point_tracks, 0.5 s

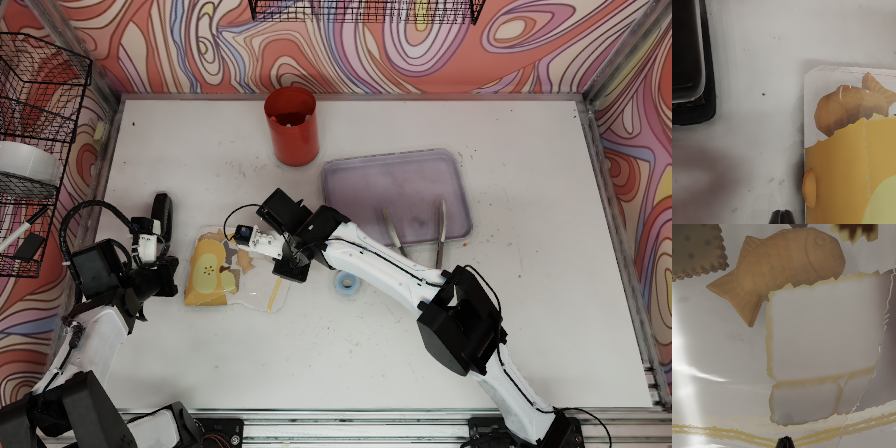R -105 77 919, -37 30 88, 22 -89 39, 0. L -322 76 905, 21 -28 94, 98 0 -22, 0. Camera 906, 0 -39 -92
0: (301.6, 247.5, 0.813)
1: (282.4, 267.1, 0.915)
2: (285.0, 257.9, 0.922)
10: (136.0, 287.4, 0.793)
11: (178.0, 262.6, 0.903)
12: (168.9, 262.4, 0.907)

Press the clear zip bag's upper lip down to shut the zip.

0: (316.8, 234.2, 0.746)
1: (294.9, 257.1, 0.848)
2: (297.5, 247.2, 0.856)
10: (118.8, 308.2, 0.728)
11: (157.8, 281.2, 0.844)
12: (147.1, 280.2, 0.845)
